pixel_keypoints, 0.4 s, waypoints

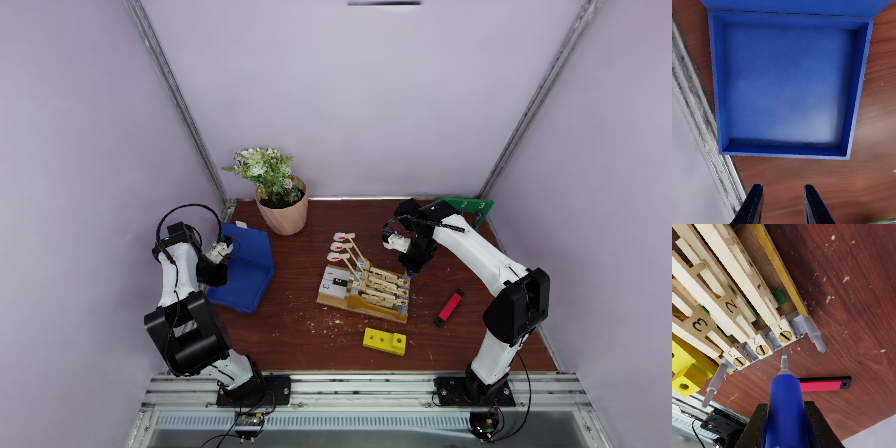R 231 136 812, 3 63 78, 69 -57 44, 23. L -360 173 829, 7 48 87, 95 22 -20, 24. Camera 884, -1 -64 -77

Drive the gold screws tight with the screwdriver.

R581537513575575513572561513 L365563500392587499377580501
